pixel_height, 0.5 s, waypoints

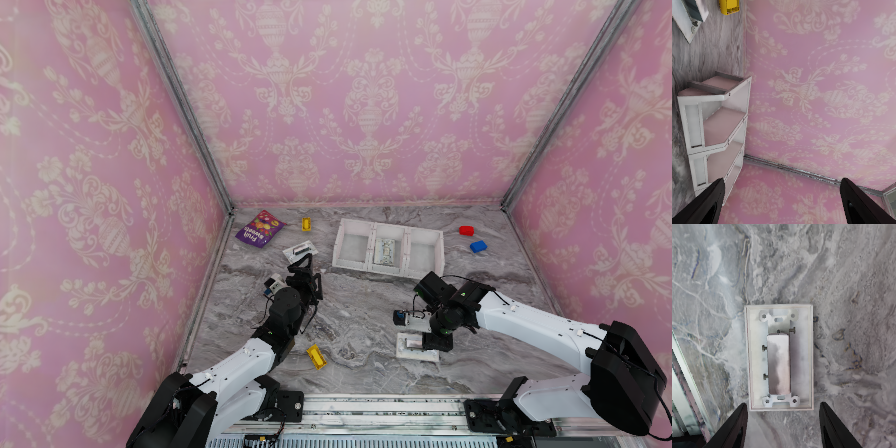R 221 812 290, -17 99 3, 20 0 98, 49. L -86 701 448, 27 11 96, -20 -97 17, 80. Camera 897, -2 76 65, 100 3 0

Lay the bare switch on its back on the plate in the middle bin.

R421343056504499505501 L313267196500500500499
